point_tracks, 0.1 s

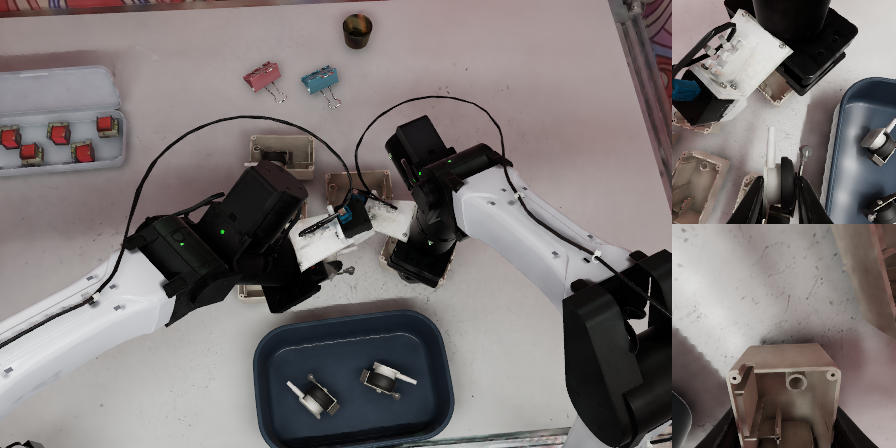R 110 42 890, -9 36 93, 41 -84 36, 56. L -15 47 788, 55 10 83, 35 87 -34, 21. Camera 878, 2 -38 -93
0: (438.0, 223.2, 0.779)
1: (407.1, 279.8, 0.876)
2: (427.7, 231.6, 0.904)
10: (258.2, 257.8, 0.688)
11: (329.2, 279.3, 0.781)
12: (317.3, 248.5, 0.795)

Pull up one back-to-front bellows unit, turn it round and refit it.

0: (438.3, 217.4, 0.766)
1: (404.2, 268.1, 0.868)
2: (431.0, 230.4, 0.889)
10: (257.9, 257.6, 0.688)
11: (328.0, 276.0, 0.782)
12: (318.3, 251.0, 0.793)
